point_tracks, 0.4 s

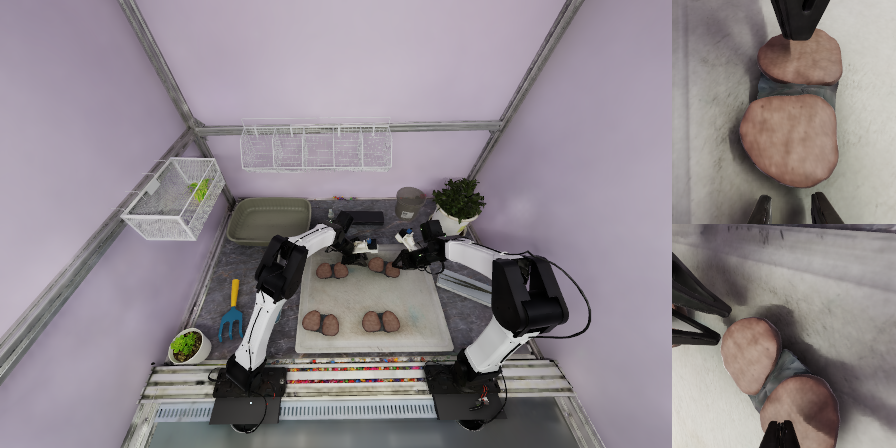R 224 153 827, -59 37 72, 80 11 59, 0. L 111 147 865, 69 56 46, -19 75 -63, 22. Camera 795, -1 -63 -77
0: (423.2, 256.2, 0.740)
1: (393.8, 264.6, 0.821)
2: (397.1, 264.6, 0.833)
10: (343.6, 245.6, 0.810)
11: (363.5, 265.9, 0.852)
12: (364.8, 256.6, 0.879)

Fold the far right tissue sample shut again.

0: (422.3, 261.1, 0.759)
1: (394.2, 269.7, 0.840)
2: (397.7, 269.8, 0.851)
10: (343.3, 247.6, 0.817)
11: (363.0, 267.9, 0.858)
12: (364.1, 258.9, 0.884)
